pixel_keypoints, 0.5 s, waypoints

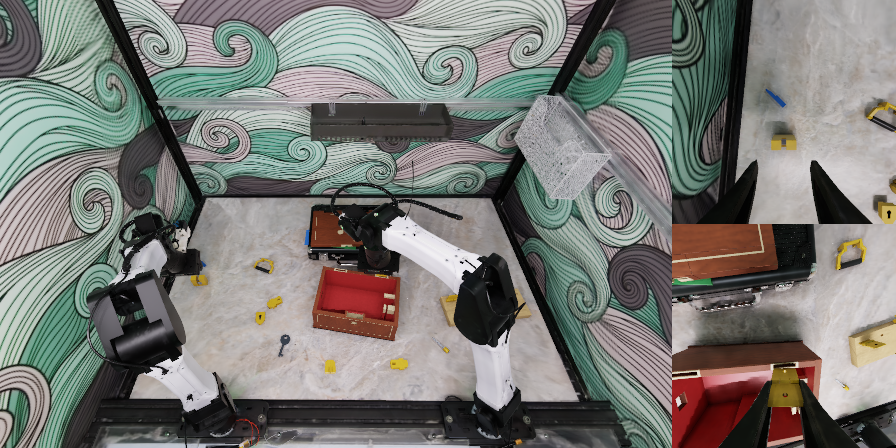R 120 124 861, 18 48 86, 97 4 -23, 28. L -416 122 911, -4 28 96, 100 -7 6, 53. Camera 871, 0 -65 -76

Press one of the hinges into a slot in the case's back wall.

R540544510540570505547571512 L335553500366563500343566500
